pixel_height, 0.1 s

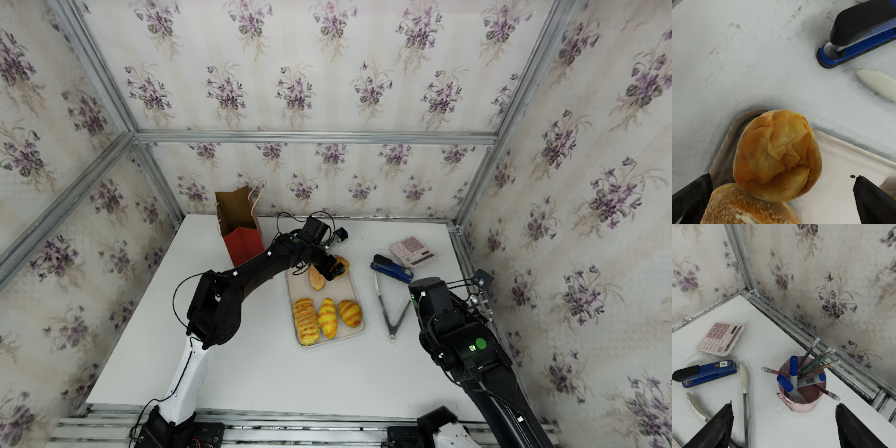R 284 589 315, 57 49 66, 72 8 -69, 69. L -2 792 567, 49 80 35, 59 -1 -81, 93. Camera 873, 1 73 68, 100 -1 0

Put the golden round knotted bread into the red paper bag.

R464304277495503490501 L332263077499500501501
